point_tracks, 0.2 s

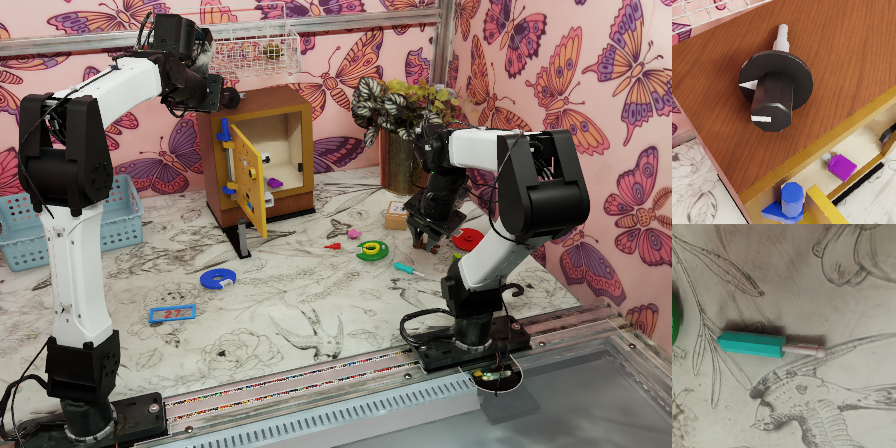R 169 35 1155, -12 67 73, 77 53 -36, 24. L -240 -237 1168, 18 0 98, 98 11 -18, 3. Camera 715, 0 -86 -51
0: (439.7, 198.2, 1.068)
1: (414.8, 236.1, 1.163)
2: (434.0, 248.7, 1.147)
10: (185.3, 86.9, 1.050)
11: (217.4, 101.5, 1.166)
12: (206.3, 100.6, 1.170)

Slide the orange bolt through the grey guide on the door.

0: (447.5, 199.8, 1.061)
1: (430.8, 241.1, 1.156)
2: (450.8, 251.7, 1.136)
10: (185.7, 88.7, 1.052)
11: (217.6, 102.4, 1.168)
12: (206.8, 101.5, 1.172)
